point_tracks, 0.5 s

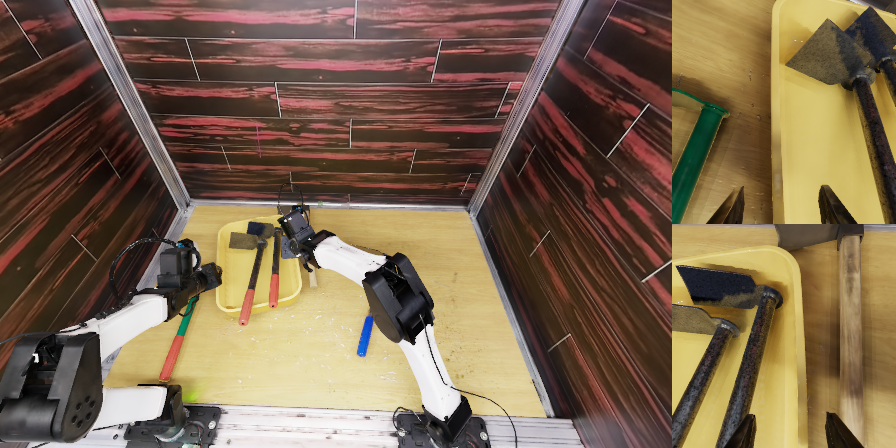R -130 64 909, -32 2 95, 95 -4 32, 41. L -361 142 858, 3 -9 100, 94 -34 -6, 42. Camera 826, 0 -68 -73
0: (302.1, 247.0, 0.796)
1: (284.1, 245.4, 0.900)
2: (303.5, 244.1, 0.919)
10: (190.4, 285.2, 0.738)
11: (221.8, 269.5, 0.856)
12: (202.3, 276.5, 0.860)

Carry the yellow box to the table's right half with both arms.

0: (302.5, 251.4, 0.810)
1: (286.3, 249.9, 0.917)
2: (305.2, 248.3, 0.934)
10: (191.2, 284.4, 0.742)
11: (221.3, 268.2, 0.861)
12: (201.4, 275.7, 0.863)
